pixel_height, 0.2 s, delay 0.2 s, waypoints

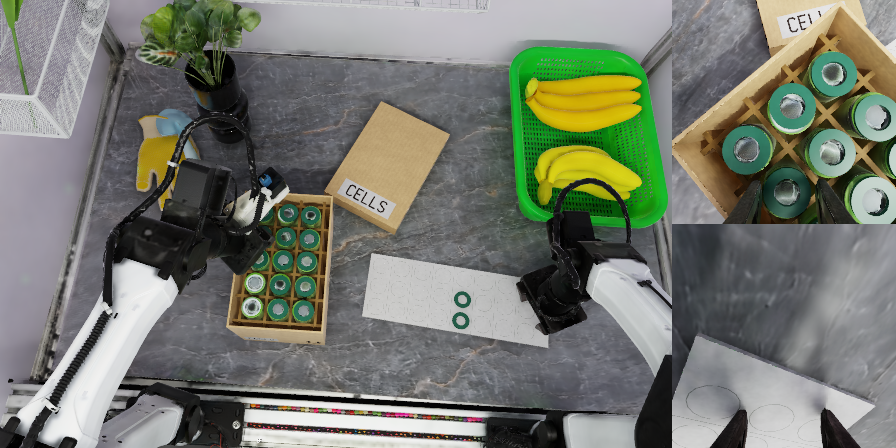R 359 883 155, -1 100 -9, 36 -8 -93, 49. L -120 738 253, 36 87 34, 70 -1 -71, 37. Camera 901, 0 94 34, 100 0 0

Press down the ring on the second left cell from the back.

R534314017498500500501 L256224202514500495480
